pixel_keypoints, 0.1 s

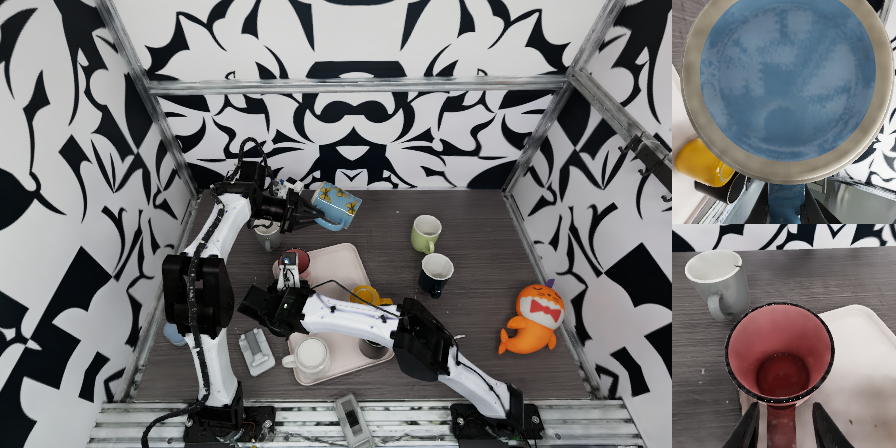R -111 150 875, 2 -31 95, 100 1 -2, 40. L -43 -18 831, 95 16 28, 31 -65 -69, 17. Camera 893, 0 -62 -78

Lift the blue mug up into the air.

R450627494444592497470592497 L435477500484486507482494493
